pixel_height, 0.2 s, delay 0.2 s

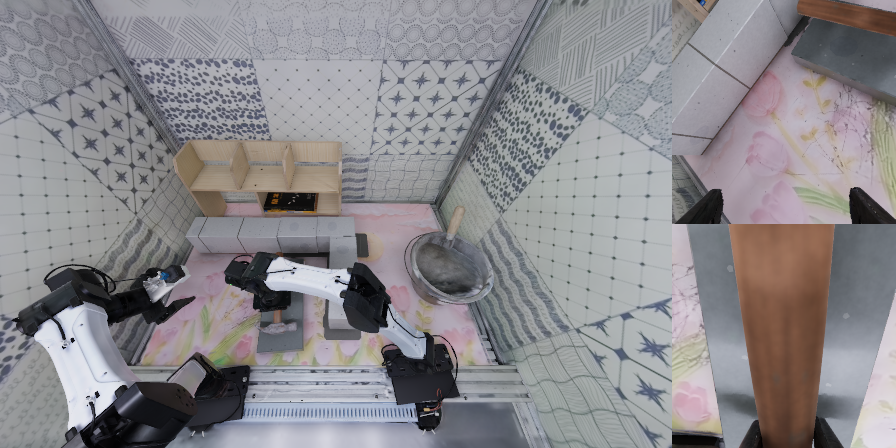R -182 698 234, -4 100 1, 99 3 12, 25. L -410 565 237, 33 71 62, 59 35 -73, 70. Camera 804, 0 78 63, 100 0 0

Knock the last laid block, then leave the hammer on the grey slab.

R281308091498502494475 L183288239500500500501
